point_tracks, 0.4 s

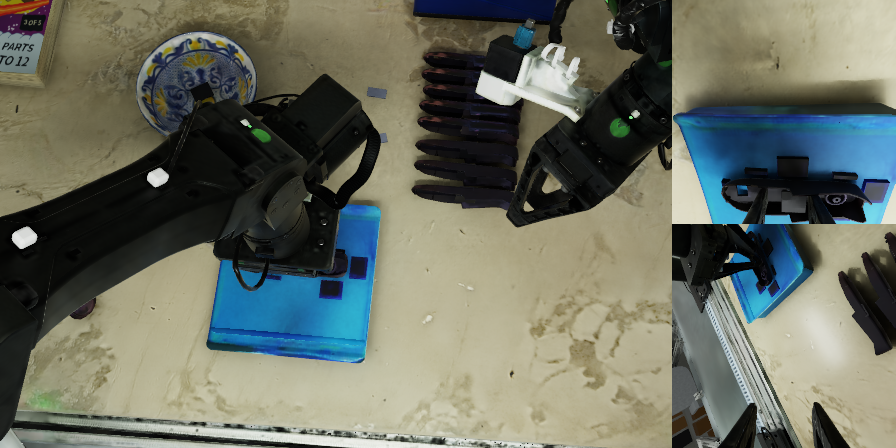R 164 -18 758, -53 56 64, 54 -36 76, 39. L -43 30 854, 9 32 94, 99 10 -13, 26. Camera 860, -4 -31 -95
0: (638.8, 110.3, 0.681)
1: (518.6, 214.6, 0.735)
2: (545.1, 190.1, 0.780)
10: (270.5, 214.8, 0.740)
11: (314.8, 258.8, 0.851)
12: (267.0, 253.6, 0.857)

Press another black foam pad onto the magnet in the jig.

0: (638.5, 110.3, 0.681)
1: (518.6, 214.4, 0.735)
2: (544.6, 190.3, 0.780)
10: (265.0, 195.9, 0.705)
11: (316.9, 241.1, 0.815)
12: (265.9, 235.7, 0.823)
